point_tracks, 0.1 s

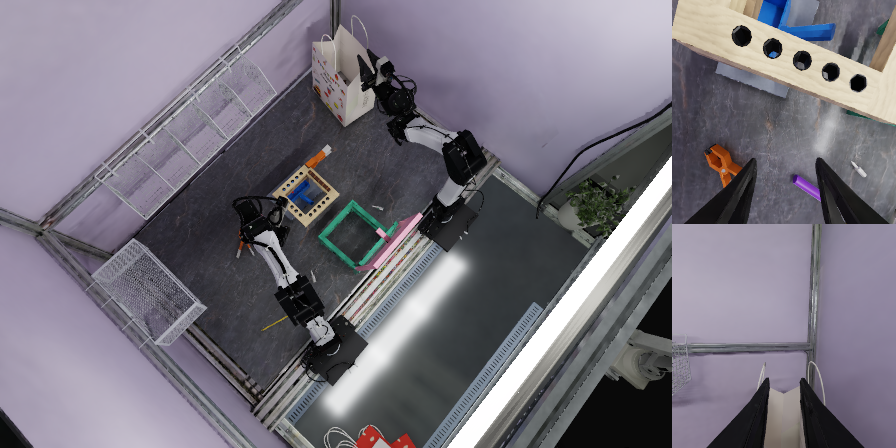R 85 -506 1297, -52 -84 -18, 83 -54 14, 30. L -193 20 1430, 17 -3 99, 91 39 -14, 57. Camera 1498, 0 -27 -96
0: (384.2, 91.2, 1.318)
1: (357.5, 59.6, 1.294)
2: (371.2, 51.5, 1.300)
10: (265.9, 232.0, 1.311)
11: (288.2, 234.6, 1.424)
12: (267.6, 225.6, 1.435)

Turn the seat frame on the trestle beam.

0: (384.1, 91.2, 1.318)
1: (357.4, 59.6, 1.294)
2: (371.2, 51.5, 1.301)
10: (280.7, 224.6, 1.278)
11: (305.8, 226.7, 1.384)
12: (288.0, 213.5, 1.398)
